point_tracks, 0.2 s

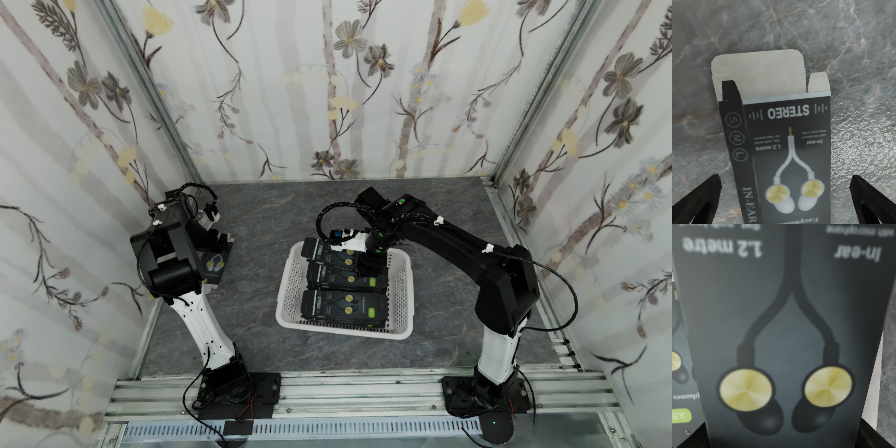R 72 105 850, -29 56 78, 16 -77 61, 70. L -399 80 1011, 12 46 88, 98 8 -18, 94. Camera 883, -2 -61 -79
0: (380.6, 239.8, 0.757)
1: (360.8, 277.4, 0.823)
2: (364.4, 249.0, 0.878)
10: (192.5, 232.7, 0.906)
11: (228.3, 250.7, 1.001)
12: (196.0, 247.3, 1.021)

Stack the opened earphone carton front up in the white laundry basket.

0: (379.7, 241.3, 0.753)
1: (364.4, 278.6, 0.823)
2: (366.2, 253.0, 0.872)
10: (194.1, 232.9, 0.908)
11: (228.2, 253.8, 1.000)
12: (194.5, 251.8, 1.015)
